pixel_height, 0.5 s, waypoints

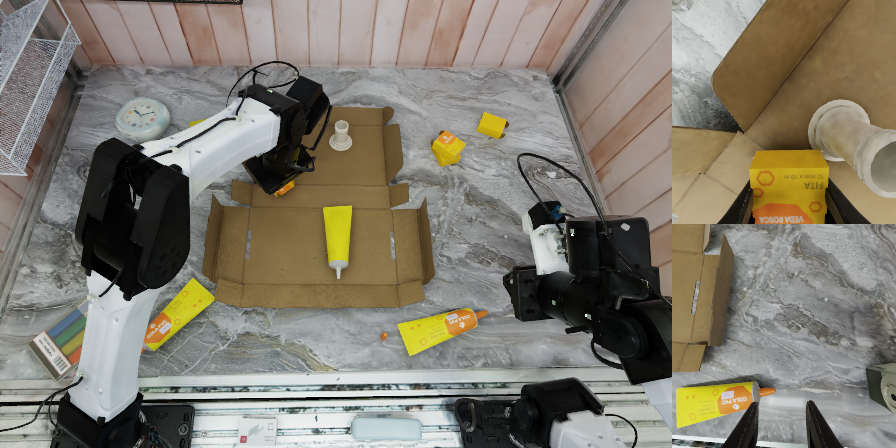R 289 563 198, -5 87 49, 99 -1 11, 34. L -94 667 437, -16 96 23, 76 -3 65, 42. Camera 702, 3 89 45, 100 -3 0

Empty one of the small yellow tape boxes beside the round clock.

R521280140500500500501 L273184028498500505499
